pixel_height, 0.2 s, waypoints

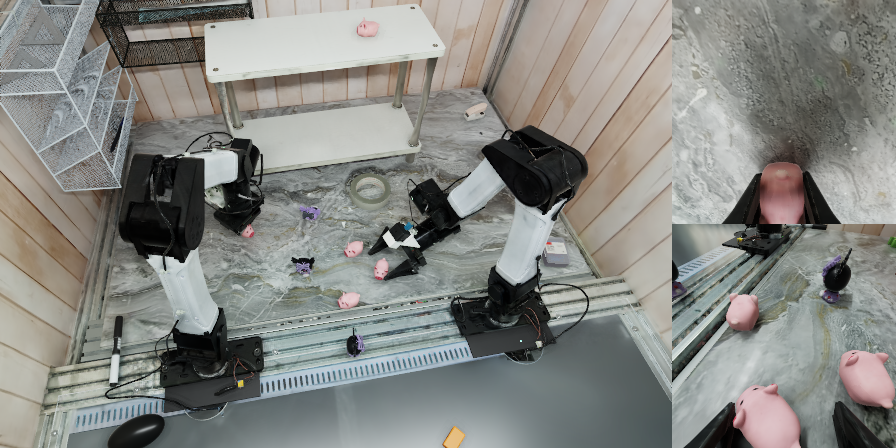R 107 815 468, -83 41 -39, -45 -6 89, 68. L -224 809 567, -11 99 8, 56 0 83, 26. Camera 831, 0 81 58, 100 0 0

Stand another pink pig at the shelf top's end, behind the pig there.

R383268016492498500499 L242227021500500499489
